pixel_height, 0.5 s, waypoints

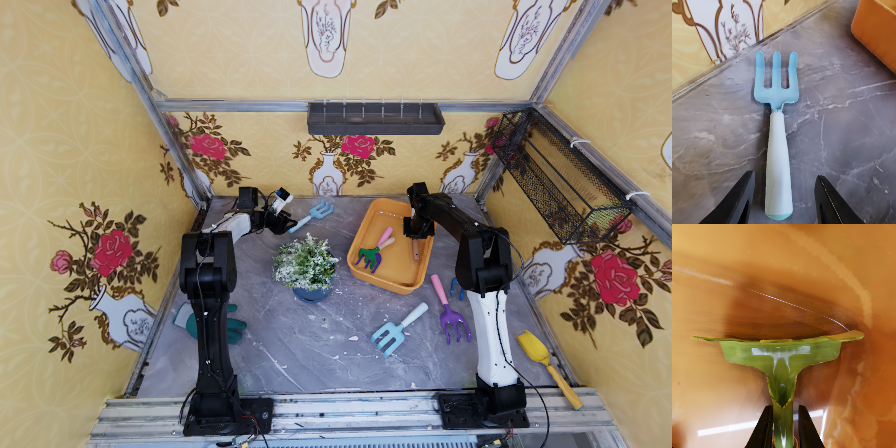R 292 778 597, 9 96 25, 99 -6 -12, 17. L -162 733 632, 65 58 49, 66 -12 -74, 41. Camera 796, 0 77 64, 100 0 0

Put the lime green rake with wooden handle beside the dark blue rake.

R419231065499500500485 L291220063500500500501
